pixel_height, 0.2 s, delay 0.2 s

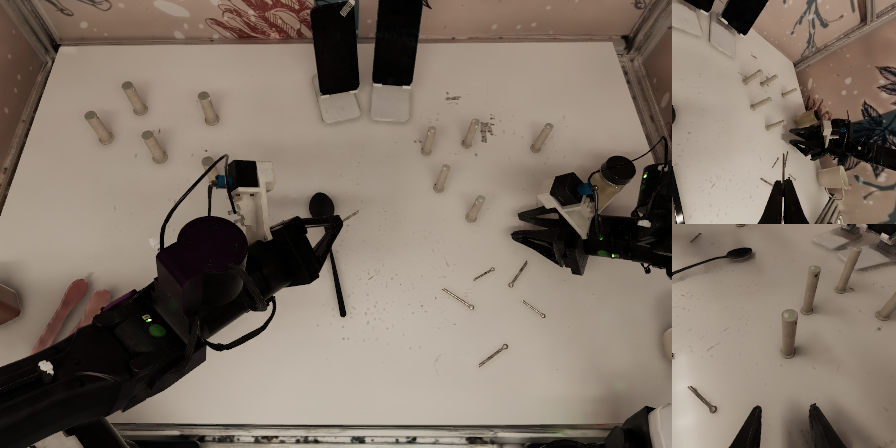R 281 658 320, -77 51 38, 45 1 89, 34. L -8 516 255, 70 31 65, 55 -81 -21, 2. Camera 700, -1 90 44, 100 1 0

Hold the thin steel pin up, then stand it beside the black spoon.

R507212037503506499501 L331225184500500500498
